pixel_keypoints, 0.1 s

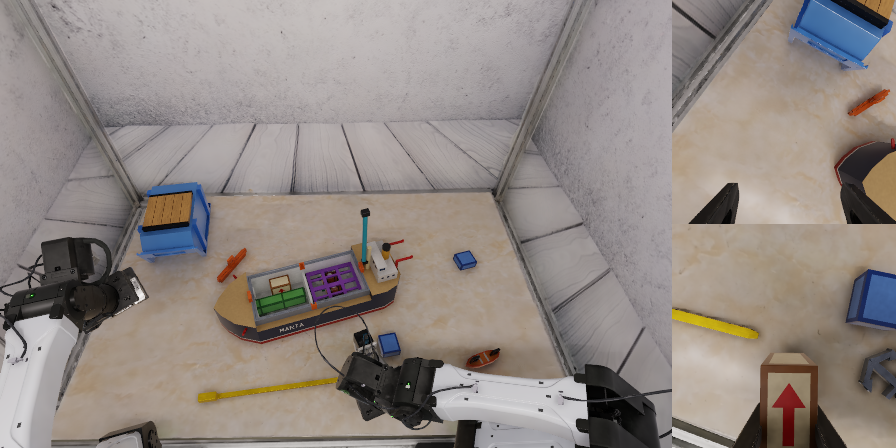R 75 336 778, -14 32 94, 93 -28 24, 30. L -426 148 758, -14 15 98, 84 -51 20, 69. Camera 865, -1 -66 -75

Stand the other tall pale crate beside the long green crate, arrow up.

R553751490527748493545736491 L258615500309592501265631499
